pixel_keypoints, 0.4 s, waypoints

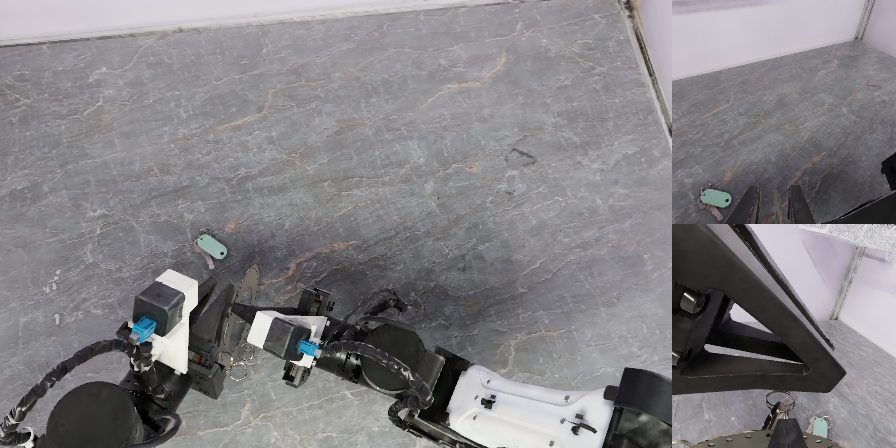R -101 96 580, -93 -31 16, 33 -94 11, 2. L -125 73 546, 39 -72 58, 91 38 -15, 15. Camera 741, 0 -33 -94

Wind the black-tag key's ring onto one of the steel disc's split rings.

R511680495409624494416602492 L313768520393630536367613533
